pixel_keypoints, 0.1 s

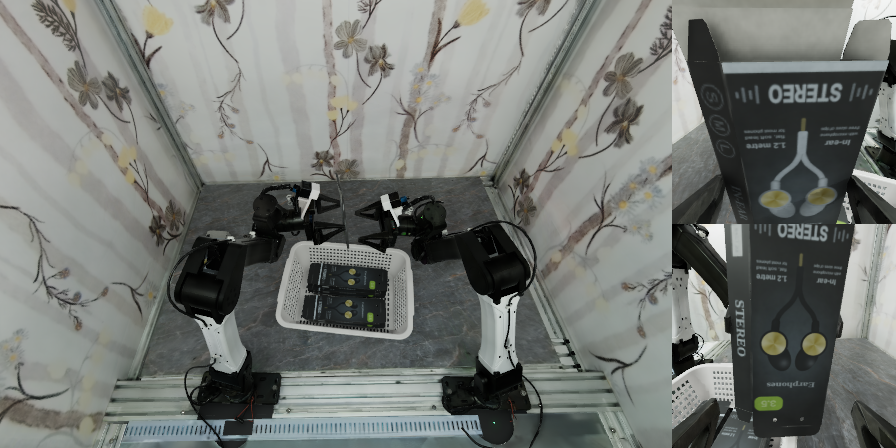R 70 5 861, -100 0 -8, -5 -74 68, 94. L 7 -22 824, 99 -10 -2, 6 71 -70, 89. Camera 883, -2 -61 -79

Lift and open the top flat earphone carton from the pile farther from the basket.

R570499500530526496524474497 L459487493504505493503461478
